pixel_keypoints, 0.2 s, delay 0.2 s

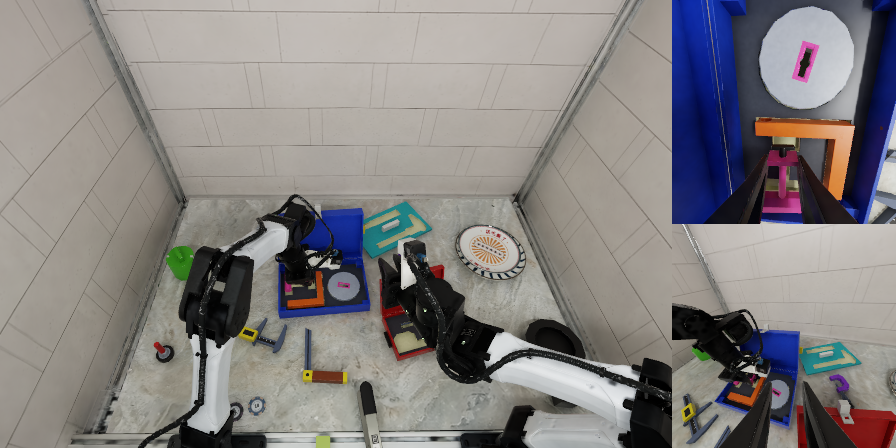R 113 80 762, -36 -59 72, 93 -20 30, 30. L -78 147 983, 24 57 79, 10 79 -60, 29. Camera 886, 1 -65 -76

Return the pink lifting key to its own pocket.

R582620500543560501562553499 L457547497472590499471570495
